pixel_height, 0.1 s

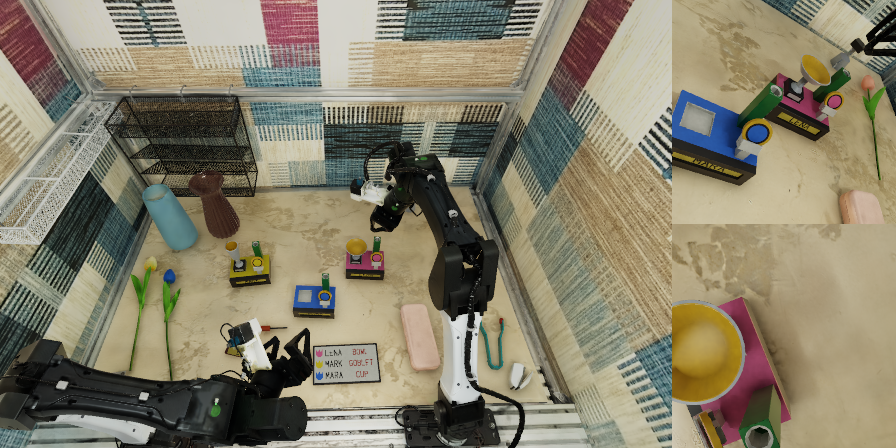R 105 709 575, -33 93 18, 43 -2 90, 52. L -100 678 248, 27 33 90, 81 -59 -3, 79. Camera 887, -1 78 62, 100 1 0

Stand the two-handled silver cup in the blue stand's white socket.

R385210195513501518499 L289339209500500500501
